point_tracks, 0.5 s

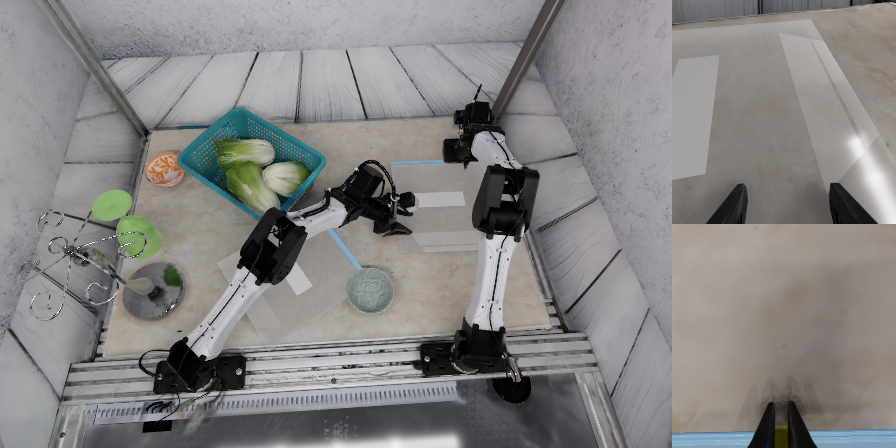R 361 -210 1115, 1 0 100, 100 -1 -1, 10. L 200 -3 1012, 88 31 35, -13 89 -45, 51. Camera 912, 0 -46 -89
0: (466.7, 147.4, 0.995)
1: (448.2, 155.8, 1.115)
2: (458.1, 155.6, 1.115)
10: (371.2, 208.8, 0.970)
11: (407.1, 234.2, 0.996)
12: (408.2, 211.7, 1.028)

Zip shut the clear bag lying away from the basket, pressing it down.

0: (441.8, 147.8, 0.991)
1: (428.2, 156.8, 1.112)
2: (434.8, 157.0, 1.111)
10: (369.2, 214.8, 0.988)
11: (403.5, 240.6, 1.016)
12: (404.2, 219.3, 1.051)
